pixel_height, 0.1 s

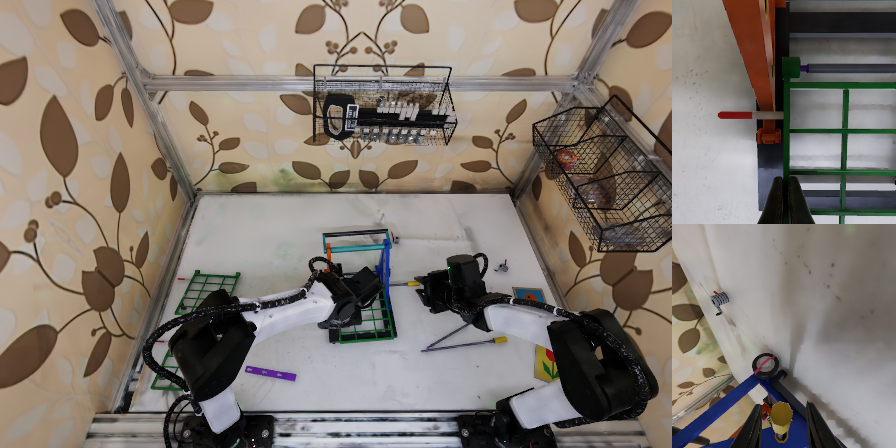R 223 834 471, -41 68 61, 9 70 -71, 30. L 2 824 378, -2 95 32, 100 -1 8, 4. Camera 898, 0 77 63, 100 0 0

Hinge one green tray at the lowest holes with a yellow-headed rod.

R425285066501503499497 L337317074499500501496
